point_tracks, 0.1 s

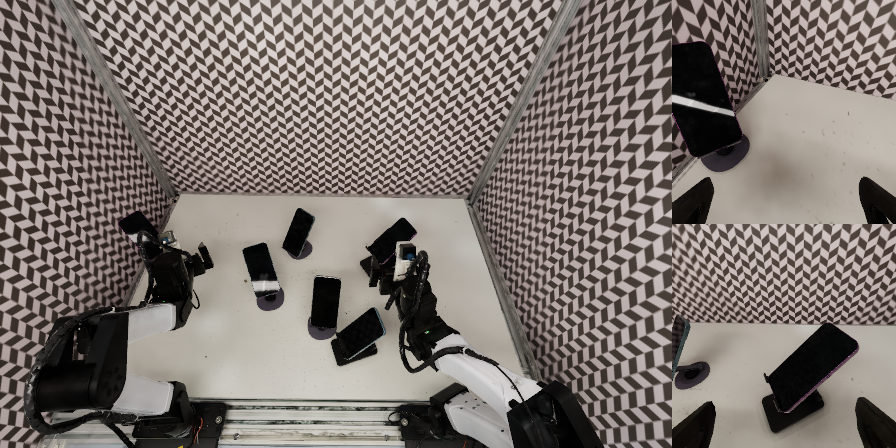R 148 90 799, -11 -63 77, 99 -5 10, 98. L -432 78 877, -34 -49 80, 93 -28 22, 98. Camera 869, 1 -63 -78
0: (406.2, 296.5, 0.707)
1: (370.6, 260.1, 0.793)
2: (415.2, 257.5, 0.805)
10: (181.2, 278.2, 0.781)
11: (205.2, 245.4, 0.891)
12: (161.9, 258.0, 0.864)

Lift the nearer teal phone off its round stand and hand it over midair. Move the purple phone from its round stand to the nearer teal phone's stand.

0: (396.1, 296.6, 0.683)
1: (361.2, 258.7, 0.770)
2: (407.4, 257.0, 0.781)
10: (174.3, 269.0, 0.777)
11: (194.6, 238.0, 0.889)
12: (151.4, 254.8, 0.855)
